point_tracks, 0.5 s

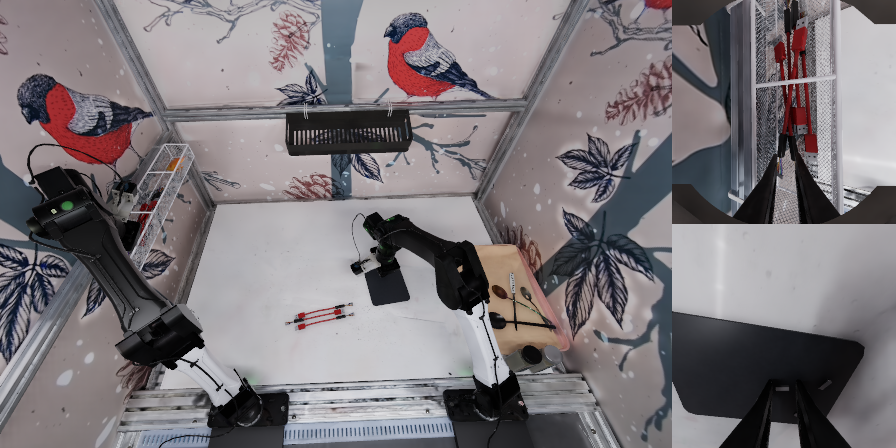R 158 166 994, 0 64 76, -33 -72 61, 25. L -500 35 667, -35 22 91, 92 24 30, 19. Camera 891, -1 -64 -77
0: (386.3, 252.1, 0.902)
1: (384.3, 277.1, 0.980)
2: (378.8, 266.4, 1.008)
10: (101.9, 228.3, 0.558)
11: (131.5, 240.7, 0.673)
12: (112.5, 237.0, 0.661)

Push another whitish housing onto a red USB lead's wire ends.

0: (386.3, 252.4, 0.904)
1: (383.3, 275.4, 0.986)
2: (380.0, 268.9, 1.003)
10: (102.0, 227.8, 0.556)
11: (131.3, 240.3, 0.671)
12: (111.7, 236.3, 0.659)
